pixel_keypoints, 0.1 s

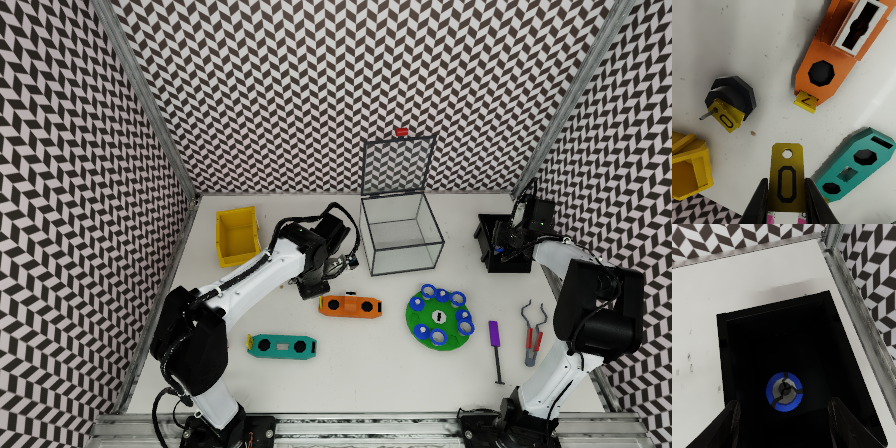R 489 29 973, 17 -7 98, 97 17 -15, 59. L -65 147 836, -7 43 90, 35 86 -38, 25. Camera 886, -1 -63 -77

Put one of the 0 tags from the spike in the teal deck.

R686522500654511501687519500 L484589484474629472472607474
